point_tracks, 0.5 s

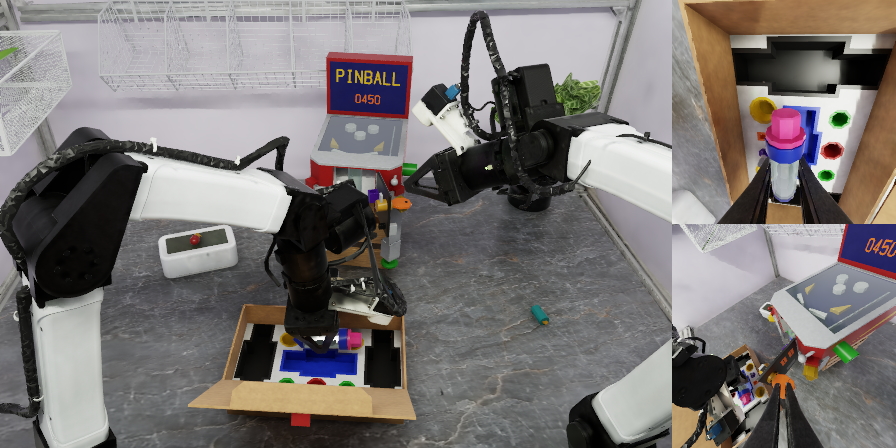R 109 -55 798, -75 16 65, 59 -29 75, 8. L -22 161 817, 11 75 65, -5 66 -75, 24. Camera 678, 0 -81 -58
0: (494.2, 163.9, 0.720)
1: (409.4, 186.4, 0.788)
2: (419.1, 181.7, 0.808)
10: (308.3, 279.1, 0.739)
11: (319.5, 350.2, 0.801)
12: (321.8, 325.1, 0.834)

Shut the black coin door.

0: (495.0, 170.9, 0.745)
1: (410.8, 188.1, 0.809)
2: (416.2, 182.0, 0.823)
10: (303.2, 287.1, 0.744)
11: (310.6, 358.3, 0.802)
12: (313.1, 340.3, 0.829)
